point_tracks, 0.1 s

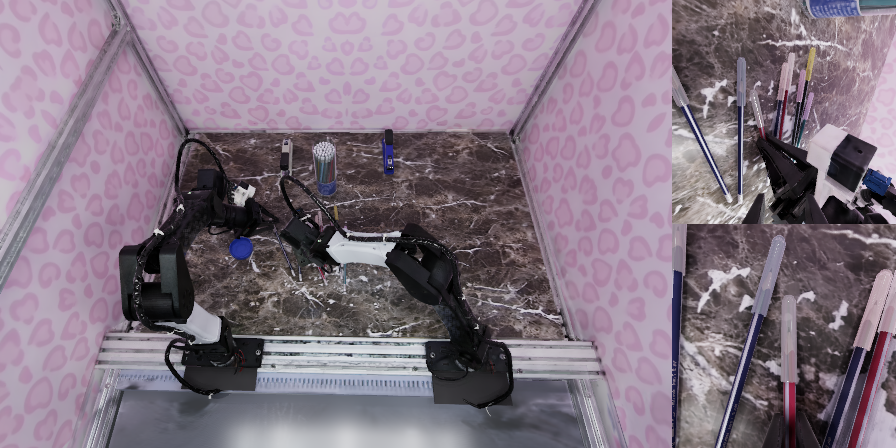R -76 69 1051, -18 2 98, 91 -37 18, 6. L -171 -3 973, 74 14 65, 61 -54 -58, 25. Camera 963, -2 -49 -87
0: (315.1, 249.9, 0.933)
1: (305.7, 249.7, 1.049)
2: (313.9, 246.3, 1.054)
10: (230.2, 216.3, 0.895)
11: (276.4, 218.4, 0.960)
12: (267.9, 227.5, 0.986)

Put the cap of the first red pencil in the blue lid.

0: (316.0, 247.4, 0.918)
1: (306.3, 246.5, 1.033)
2: (312.8, 243.8, 1.037)
10: (230.2, 216.3, 0.895)
11: (276.3, 218.6, 0.961)
12: (268.0, 227.5, 0.986)
